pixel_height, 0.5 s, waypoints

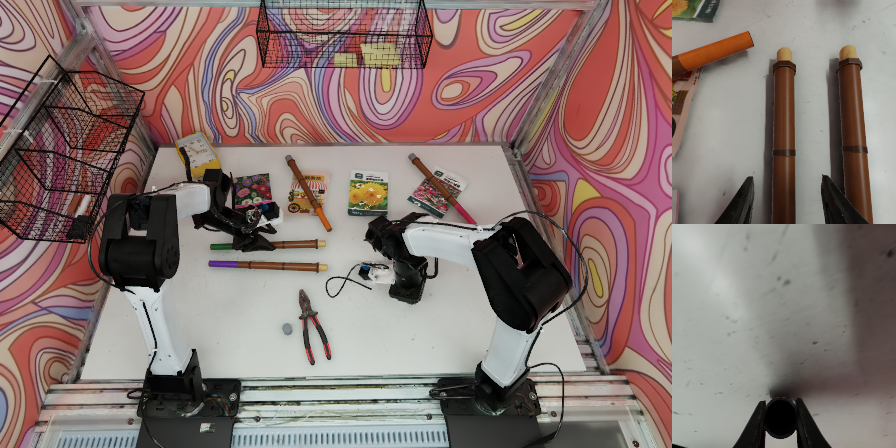R 184 833 365, 22 97 -8, 36 0 93, 21. L -159 810 509, 71 71 4, 4 1 -100, 44. Camera 854, 1 82 57, 100 -1 0

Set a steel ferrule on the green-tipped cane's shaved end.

R414297022498500496479 L271239045500500500501
